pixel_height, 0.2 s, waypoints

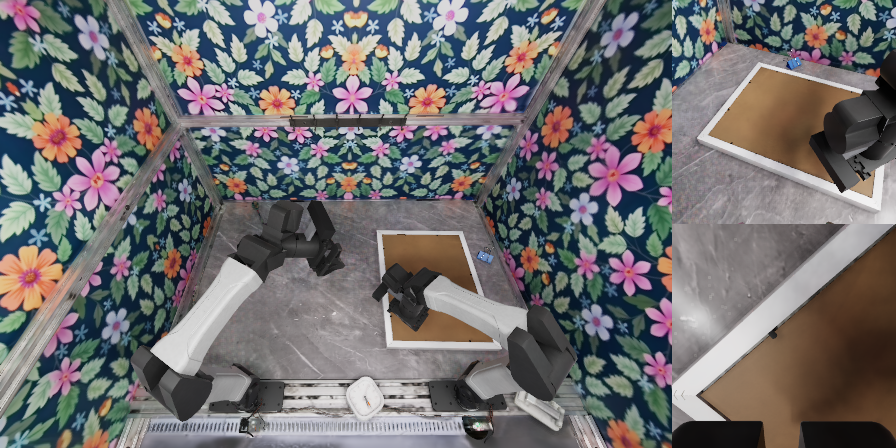R 231 840 270, 2 100 5, 67 -5 74, 0. L -7 610 378, 82 49 31, 36 -2 -93, 58. Camera 903, -1 78 63, 100 1 0

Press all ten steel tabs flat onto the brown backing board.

R423334059503451502500 L336257293500500500500
